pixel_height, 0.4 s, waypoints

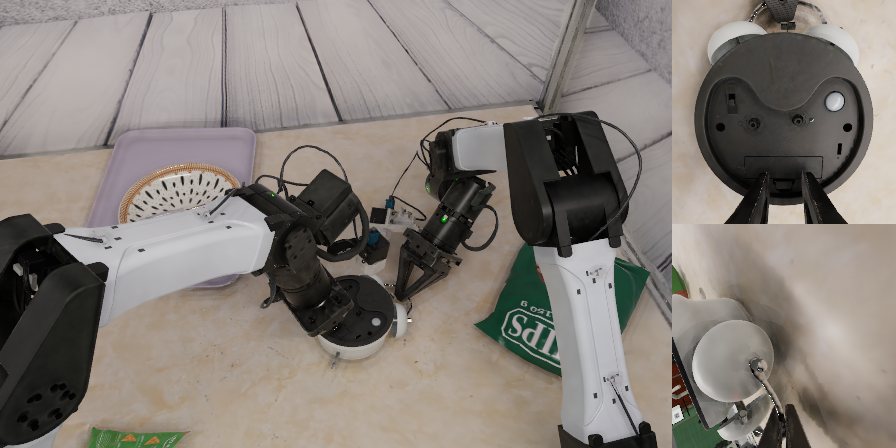R 100 698 472, -53 66 -53, 50 75 43, 5. L -13 650 398, 25 96 11, 55 -4 -83, 23. Camera 718, 0 75 66, 100 0 0

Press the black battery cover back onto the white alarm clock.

R403292020500500500496 L318307106502500499499
